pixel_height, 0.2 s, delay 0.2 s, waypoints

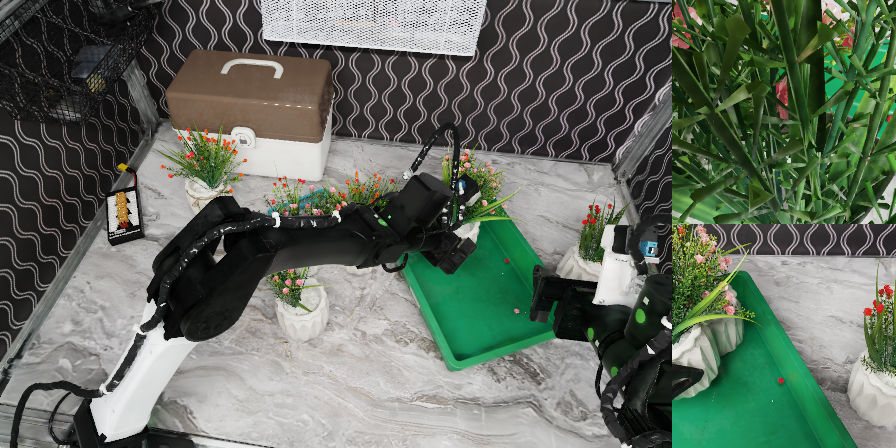R 319 487 291, 12 42 90, 99 0 -13, 100. L 210 630 475, 66 58 47, 57 1 -82, 92. Camera 720, 0 79 62, 100 0 0

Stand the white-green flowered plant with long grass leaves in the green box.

R579279232499499501501 L447239069498500501458
